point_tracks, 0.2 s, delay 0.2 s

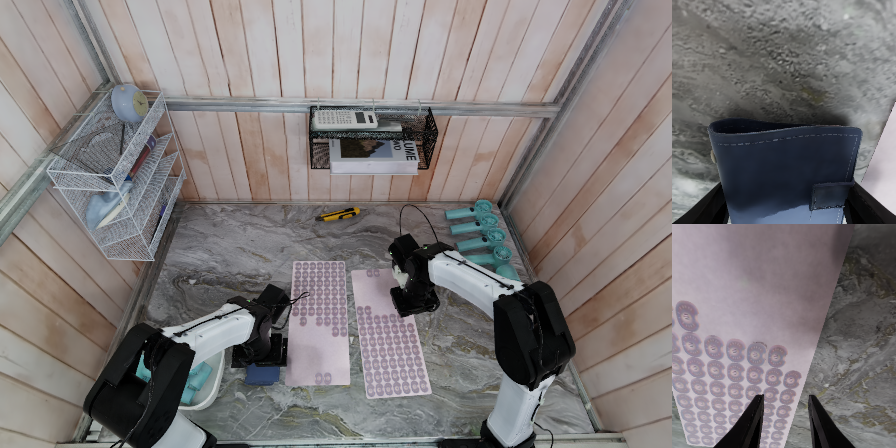R 188 227 911, -1 63 77, 97 -19 17, 37. L -178 337 863, -3 66 75, 100 -1 5, 75. Camera 896, 3 -64 -76
0: (417.2, 288.8, 0.819)
1: (398.1, 314.1, 0.906)
2: (418.7, 308.9, 0.916)
10: (256.7, 341.7, 0.772)
11: (283.0, 361.0, 0.865)
12: (243.9, 362.0, 0.861)

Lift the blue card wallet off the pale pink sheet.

0: (403.6, 288.9, 0.831)
1: (384.2, 311.4, 0.922)
2: (405.4, 310.1, 0.927)
10: (255.9, 341.5, 0.767)
11: (287.8, 359.2, 0.861)
12: (240.8, 360.0, 0.860)
